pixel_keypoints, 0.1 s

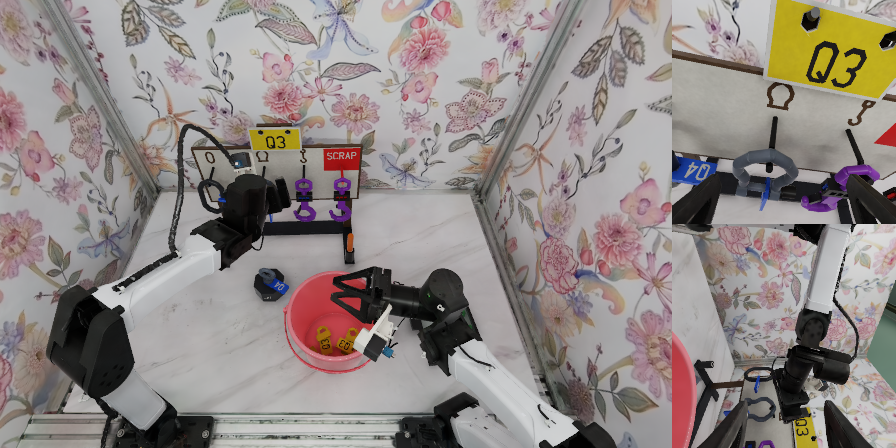R 6 123 648, -99 -16 3, 8 -66 -75, 55. L -175 -93 828, -2 -56 83, 98 -18 -11, 93. Camera 880, 1 -64 -77

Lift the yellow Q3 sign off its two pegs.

R567614502502613506506579500 L418473494451418481407447504
